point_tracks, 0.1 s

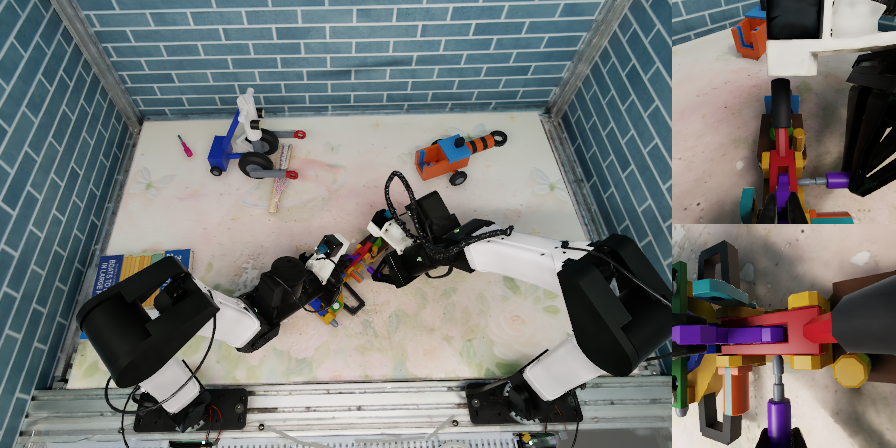R 88 105 850, -63 37 68, 64 -26 73, 11. L 20 74 835, 70 -39 60, 68 63 -38, 7. Camera 833, -1 -51 -86
0: (423.9, 256.4, 0.768)
1: (374.5, 277.5, 0.839)
2: (382.9, 272.3, 0.861)
10: (301.6, 289.6, 0.763)
11: (350.6, 265.1, 0.830)
12: (341.4, 256.2, 0.840)

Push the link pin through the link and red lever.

0: (422.4, 255.0, 0.769)
1: (374.7, 275.2, 0.844)
2: (380.2, 271.9, 0.858)
10: (301.7, 289.6, 0.763)
11: (349.4, 263.9, 0.832)
12: (342.6, 257.4, 0.839)
